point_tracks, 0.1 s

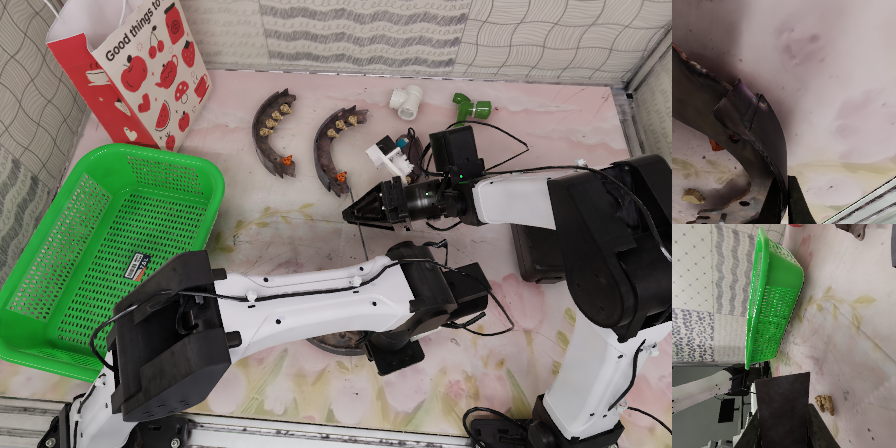R 28 -14 698, -96 20 21, 25 21 95, 26. L 62 184 663, -10 49 87, 35 83 -43, 5. Camera 711, -2 -45 -89
0: (429.0, 199.7, 0.673)
1: (350.5, 212.1, 0.677)
2: (356.6, 218.6, 0.720)
10: (393.3, 322.2, 0.558)
11: (379.9, 353.3, 0.657)
12: (373.6, 337.9, 0.668)

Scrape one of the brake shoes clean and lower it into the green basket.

0: (428.8, 196.7, 0.676)
1: (352.4, 209.3, 0.696)
2: (355.4, 211.8, 0.715)
10: (390.3, 325.6, 0.562)
11: (373.8, 355.5, 0.661)
12: (369.0, 342.8, 0.669)
